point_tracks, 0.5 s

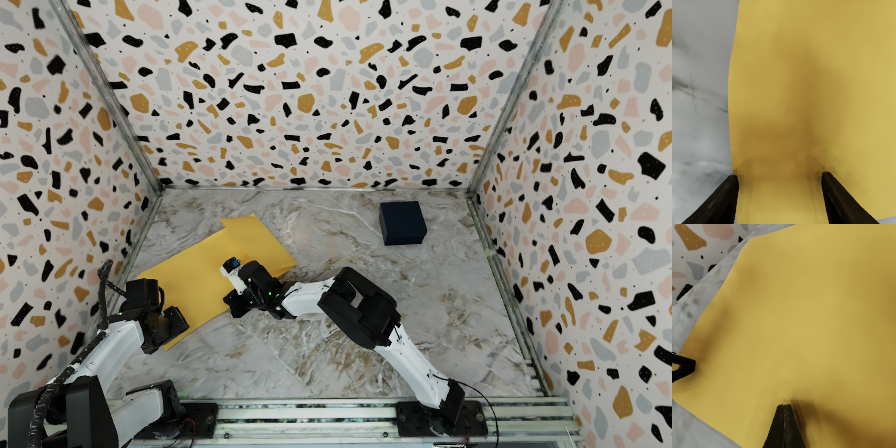R -304 210 935, -82 17 54, 48 -32 82, 0. L -431 279 871, -15 34 93, 78 -53 33, 60. Camera 875, 2 -64 -77
0: (256.9, 297.0, 0.870)
1: (224.5, 301.0, 0.927)
2: (229.8, 297.4, 0.943)
10: (154.2, 328.8, 0.760)
11: (184.7, 321.6, 0.884)
12: (155.7, 341.3, 0.858)

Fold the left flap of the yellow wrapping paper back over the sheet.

0: (260.9, 302.1, 0.881)
1: (230.7, 307.7, 0.943)
2: (236.1, 304.2, 0.959)
10: (156.3, 323.5, 0.749)
11: (187.8, 316.1, 0.873)
12: (159.2, 336.7, 0.849)
